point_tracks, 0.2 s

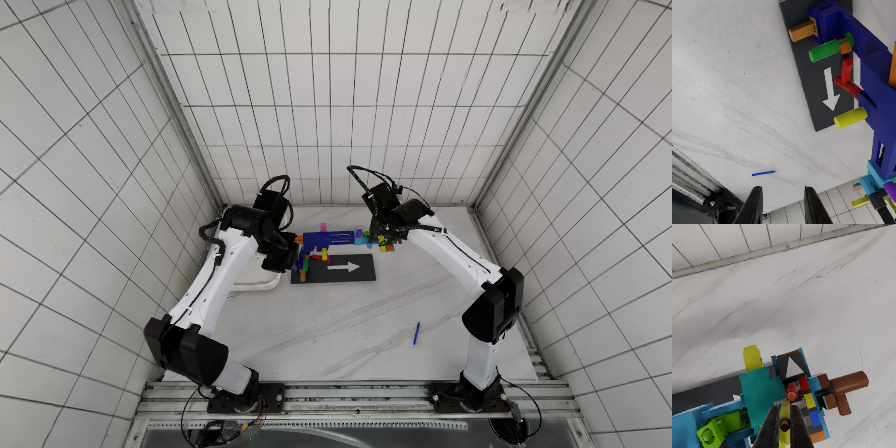R 159 4 843, 13 2 99, 97 22 -13, 6. L -116 107 745, 30 48 83, 24 -88 42, 21. Camera 893, 0 -65 -76
0: (390.2, 224.5, 0.724)
1: (383.3, 224.5, 0.845)
2: (391.6, 226.3, 0.841)
10: (272.0, 244.9, 0.646)
11: (295.9, 256.0, 0.754)
12: (291.4, 270.0, 0.737)

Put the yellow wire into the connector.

0: (390.0, 225.4, 0.726)
1: (383.8, 225.2, 0.846)
2: (390.2, 226.5, 0.844)
10: (272.0, 244.9, 0.646)
11: (295.9, 256.1, 0.754)
12: (291.4, 270.0, 0.737)
